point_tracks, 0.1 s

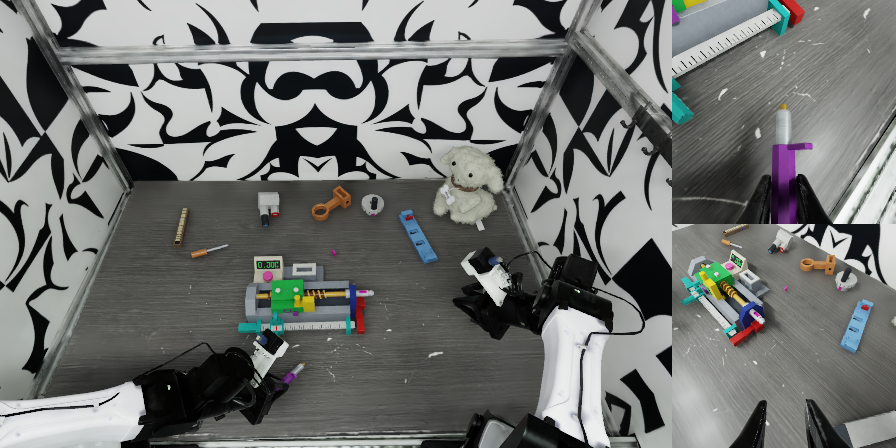R 240 137 751, -58 -4 81, 68 -58 46, 27. L -111 313 777, 58 19 79, 71 35 -61, 15. Camera 861, 0 -64 -77
0: (526.0, 311.0, 0.654)
1: (457.3, 305.3, 0.741)
2: (470.6, 288.8, 0.762)
10: (230.1, 394.5, 0.682)
11: (284.8, 390.8, 0.766)
12: (273.4, 380.0, 0.788)

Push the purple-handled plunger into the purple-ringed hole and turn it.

0: (526.0, 311.1, 0.654)
1: (457.3, 305.3, 0.741)
2: (470.6, 288.8, 0.762)
10: (231.2, 397.7, 0.682)
11: (281.6, 380.1, 0.778)
12: (273.9, 376.7, 0.789)
